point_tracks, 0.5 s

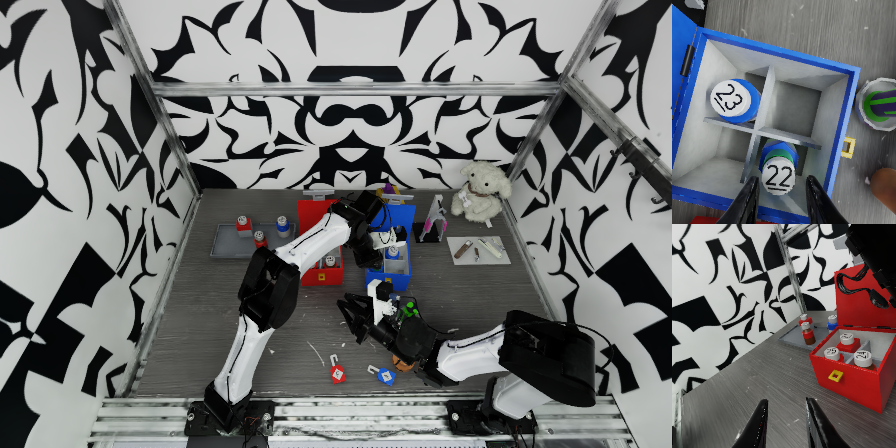R 23 183 773, -77 -51 40, 60 -34 73, 25. L 113 105 932, 44 52 73, 16 75 -64, 32. Camera 892, 1 -63 -78
0: (387.4, 333.2, 0.726)
1: (339.9, 305.9, 0.757)
2: (350.9, 296.2, 0.790)
10: (359.4, 240.4, 0.844)
11: (377.8, 268.4, 0.915)
12: (373.4, 253.3, 0.948)

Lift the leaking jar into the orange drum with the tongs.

0: (387.4, 333.2, 0.726)
1: (340.0, 305.9, 0.757)
2: (351.0, 296.2, 0.790)
10: (333.4, 246.8, 0.800)
11: (356.8, 269.2, 0.882)
12: (348.9, 254.4, 0.912)
